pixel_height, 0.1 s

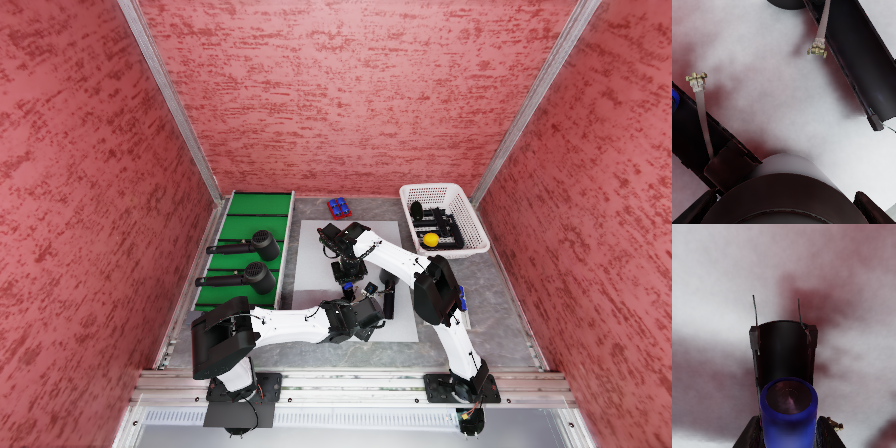R 47 815 413, 0 100 -2, 97 0 26, 28. L 80 825 306, 30 82 48, 81 4 -58, 74. Camera 893, 1 78 63, 100 -1 0

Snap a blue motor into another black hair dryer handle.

R347286050499498500472 L360316062498501499459
